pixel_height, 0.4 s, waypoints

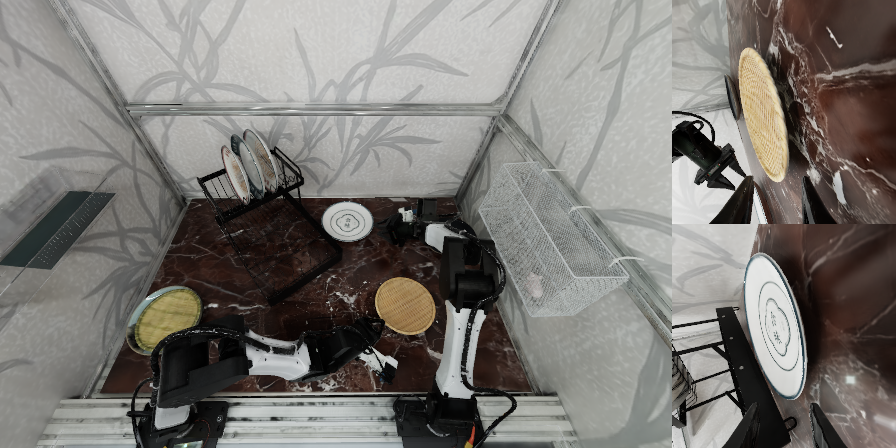R 153 732 587, -74 49 45, 41 87 -28, 36. L 115 747 250, 69 48 54, -39 88 -28, 33. Camera 795, 0 77 64, 100 0 0

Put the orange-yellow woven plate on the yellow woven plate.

R379229063500500500501 L387320026500499499501
